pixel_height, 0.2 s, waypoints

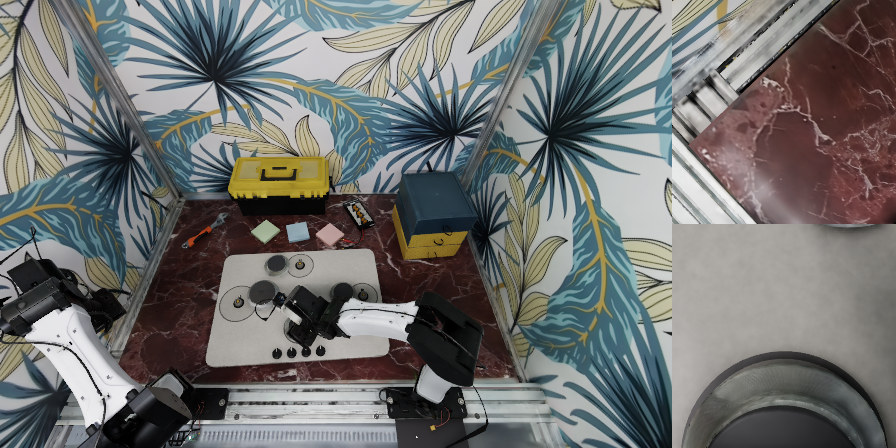R -93 838 298, -42 88 23, 48 0 88, 63. L -513 660 245, -28 93 26, 68 0 73, 52. Camera 888, 1 78 62, 100 -1 0

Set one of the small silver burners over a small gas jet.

R300325048500500499496 L105319228500500500501
